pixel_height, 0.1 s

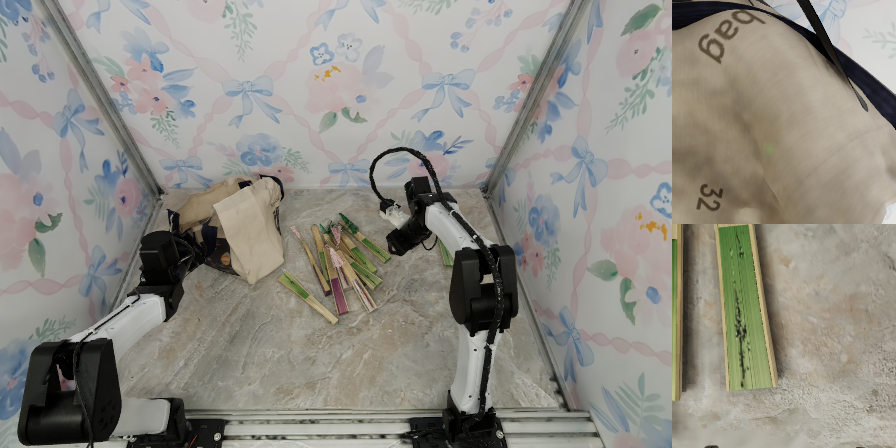R 182 807 577, -18 95 25, 80 -1 61, 57. L -374 710 544, -11 33 94, -47 -85 24, 7. Camera 889, 0 78 63, 100 0 0

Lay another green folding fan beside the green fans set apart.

R394242097502492503501 L189233179500500500493
